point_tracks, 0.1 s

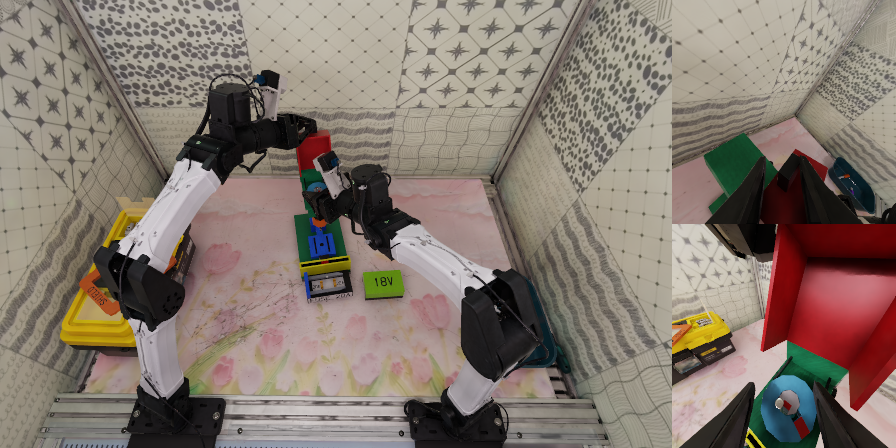R -44 -83 806, -68 -37 64, 71 -57 42, 61. L -67 -219 761, 72 -36 60, 69 25 -68, 35. Camera 883, 0 -60 -80
0: (353.3, 205.9, 0.729)
1: (303.9, 197.9, 0.789)
2: (329.4, 179.6, 0.823)
10: (259.0, 135.7, 0.689)
11: (313.6, 125.0, 0.742)
12: (297.7, 123.6, 0.779)

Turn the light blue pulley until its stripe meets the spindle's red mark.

0: (354.3, 207.2, 0.733)
1: (308.0, 197.5, 0.798)
2: (329.8, 182.5, 0.826)
10: (259.0, 135.7, 0.689)
11: (313.5, 124.9, 0.742)
12: (297.8, 123.6, 0.779)
